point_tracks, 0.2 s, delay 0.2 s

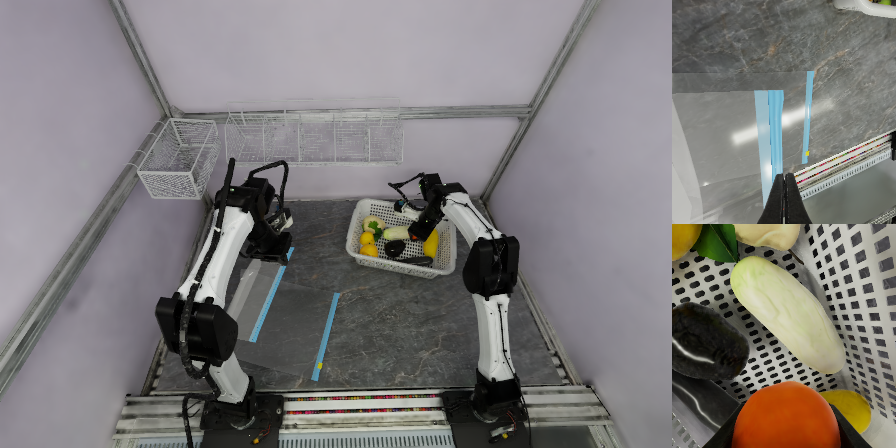R 282 31 1017, -12 47 87, 59 -68 44, 57. L -138 97 764, 28 59 76, 93 1 -36, 3. Camera 886, 0 -64 -77
0: (430.9, 215.9, 0.912)
1: (411.8, 240.8, 1.000)
2: (422.1, 225.5, 1.034)
10: (261.2, 235.2, 0.673)
11: (286.9, 261.3, 0.759)
12: (279.3, 260.9, 0.768)

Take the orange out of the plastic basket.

0: (431.0, 216.6, 0.898)
1: (411.9, 241.0, 0.988)
2: (421.5, 226.2, 1.020)
10: (261.2, 235.3, 0.673)
11: (286.4, 261.4, 0.760)
12: (279.7, 261.0, 0.767)
